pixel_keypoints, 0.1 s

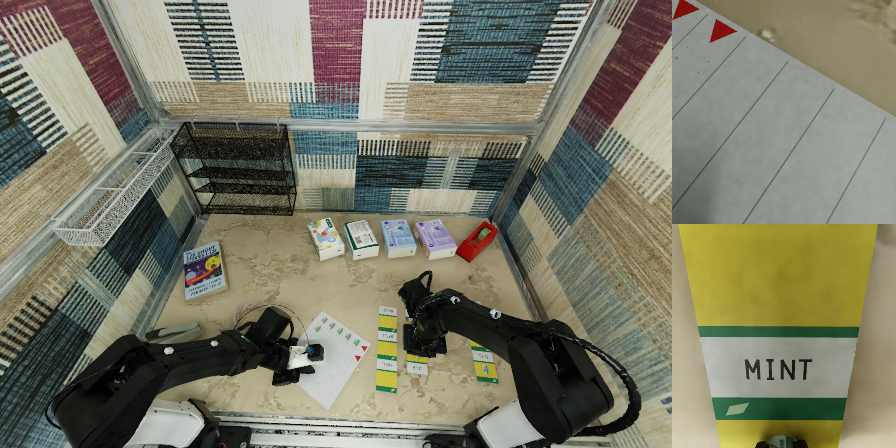R 219 342 801, 1 70 71, 99 8 -10, 12. L -68 377 773, 66 53 53, -3 73 -69, 0. Camera 834, -1 -69 -72

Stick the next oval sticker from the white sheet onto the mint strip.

R590661496576690496586691497 L437699502471727503472715503
